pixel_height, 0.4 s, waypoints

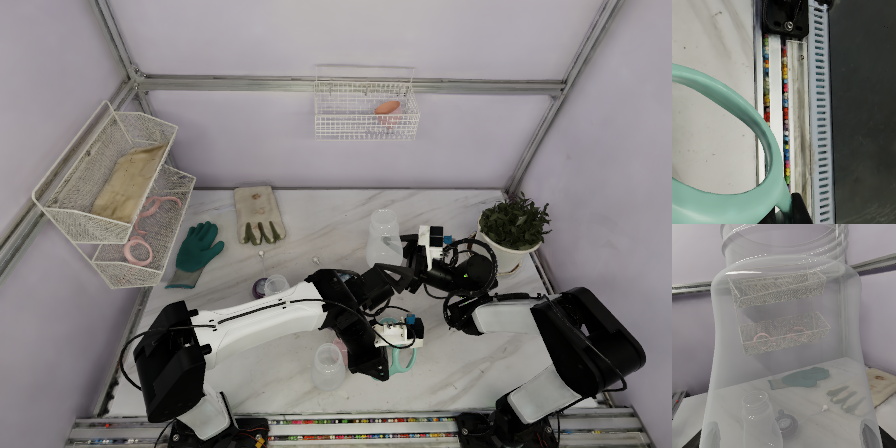R 117 618 443, -94 -19 29, 27 11 96, 79. L 107 712 225, 49 79 -38, -1 -43 -90, 7. Camera 870, 2 76 65, 100 -2 0

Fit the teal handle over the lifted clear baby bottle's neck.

R385256246497502502459 L382366228487480470493
